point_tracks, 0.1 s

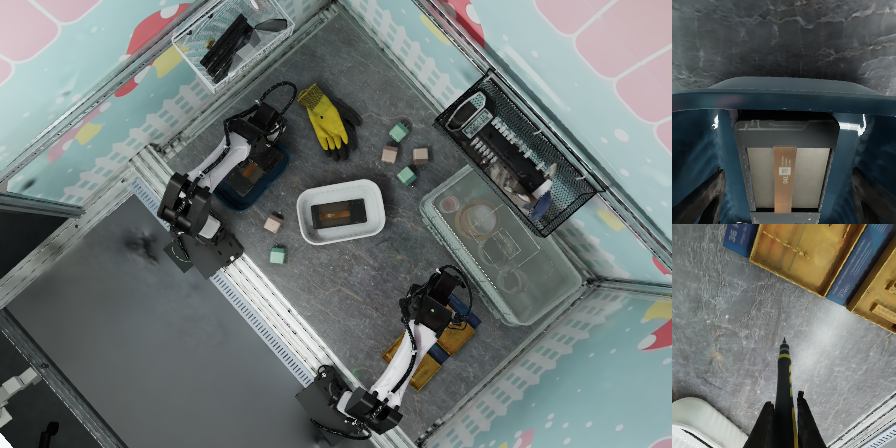R 206 212 1355, -1 7 100, -31 95 -7, 15. L -217 -199 1473, -1 7 100, 77 63 -4, 83. Camera 1517, 0 -5 -100
0: (421.8, 308.0, 1.236)
1: (415.5, 297.4, 1.357)
2: (411.5, 310.1, 1.354)
10: (254.3, 145.7, 1.354)
11: (274.3, 166.3, 1.471)
12: (246.9, 143.8, 1.475)

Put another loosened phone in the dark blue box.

0: (421.8, 308.0, 1.236)
1: (414.6, 300.2, 1.356)
2: (412.3, 307.4, 1.355)
10: (250.6, 142.2, 1.297)
11: (272.0, 163.5, 1.414)
12: (244.0, 140.3, 1.419)
